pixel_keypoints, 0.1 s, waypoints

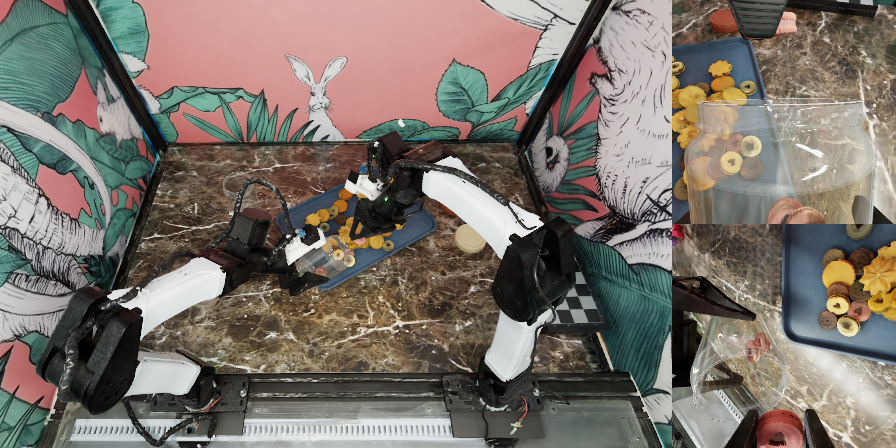R 50 22 807, -53 56 64, 74 -7 67, 28. L -40 88 834, 83 11 55, 26 79 -55, 82. Camera 871, -2 -55 -83

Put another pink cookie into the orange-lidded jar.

R557470489512521483526520480 L433554500486577514479542487
